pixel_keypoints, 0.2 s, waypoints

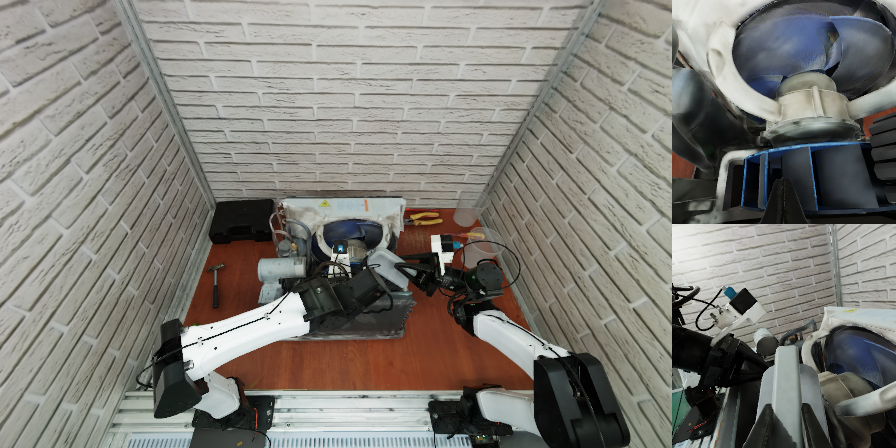R 160 97 676, -95 -29 6, 22 -57 79, 16. L 8 131 699, 1 -22 98, 100 2 0, 0. Camera 861, 2 -66 -75

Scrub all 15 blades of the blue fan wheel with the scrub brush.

R607582513560565523560557503 L503614510507582510499582510
